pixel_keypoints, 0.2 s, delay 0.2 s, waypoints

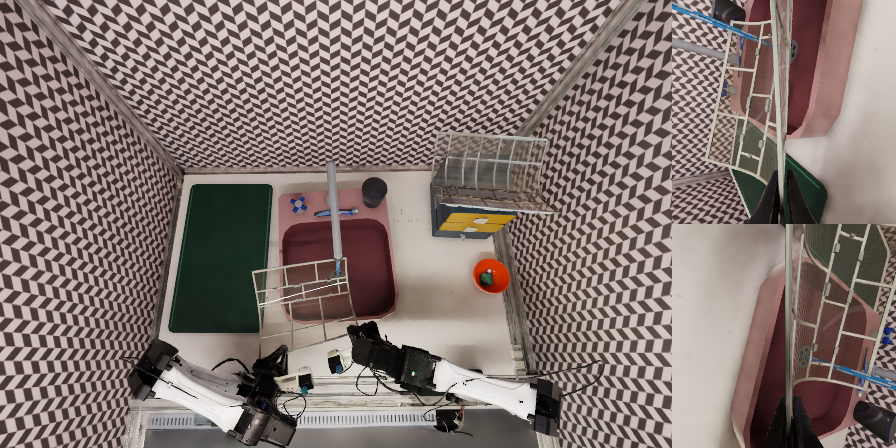R 42 284 930, -49 -15 86, -29 -90 -32, 2. L -141 337 932, 29 -59 75, 21 80 55, 5. Camera 1150, 0 -35 -94

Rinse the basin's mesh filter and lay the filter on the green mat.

R547690500521662499520657502 L433752502454692501452687506
